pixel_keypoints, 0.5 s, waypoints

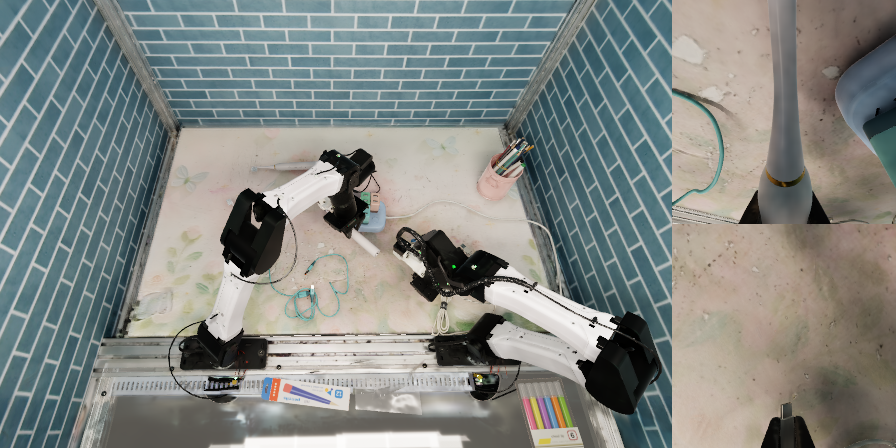R 204 132 904, -22 16 96, 65 -71 26, 8. L 41 20 962, 19 60 78, 72 -63 31, 23. Camera 930, 1 -49 -87

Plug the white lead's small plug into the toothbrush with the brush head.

R600566491571569492575560490 L512470489525508487519515494
